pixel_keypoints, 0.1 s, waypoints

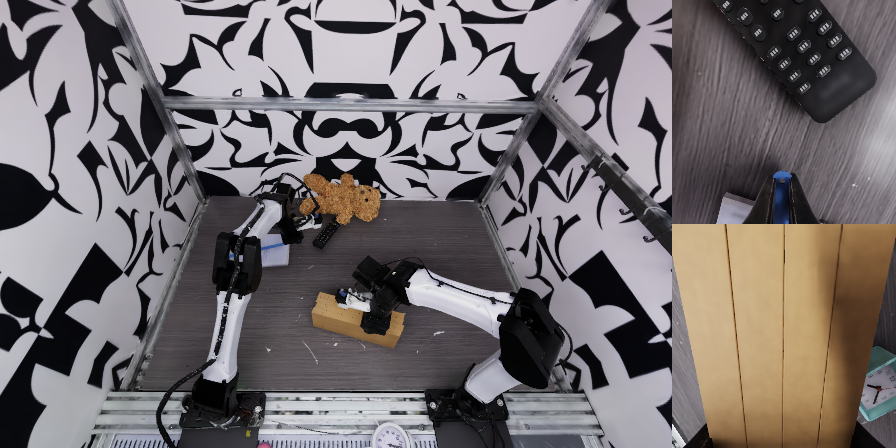R 96 263 826, -18 60 78, 26 -73 63, 65. L -135 56 1062, 24 49 84, 30 78 -55, 11. Camera 885, 3 -64 -77

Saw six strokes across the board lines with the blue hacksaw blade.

R546615500532659506537625494 L450502497463532496462525492
